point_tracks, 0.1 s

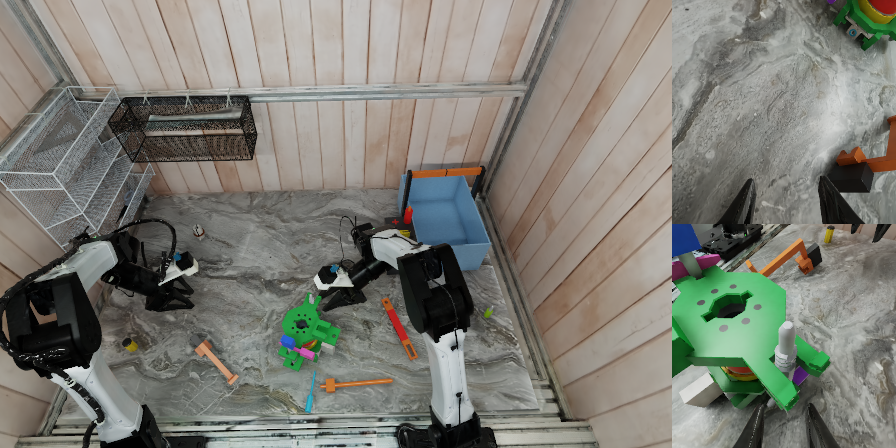R -28 193 905, -76 62 19, -43 -70 57, 31. L -368 184 913, 66 46 60, 29 58 -76, 45. Camera 903, -3 -63 -78
0: (362.4, 273.3, 0.882)
1: (329.0, 310.7, 0.891)
2: (320.7, 293.8, 0.920)
10: (141.4, 280.5, 0.841)
11: (188.2, 307.7, 0.888)
12: (188.6, 288.7, 0.938)

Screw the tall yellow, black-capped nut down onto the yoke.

0: (363.5, 273.0, 0.881)
1: (330.3, 310.7, 0.889)
2: (321.8, 293.8, 0.918)
10: (112.1, 297.4, 0.812)
11: (159.7, 321.8, 0.883)
12: (153.8, 303.1, 0.925)
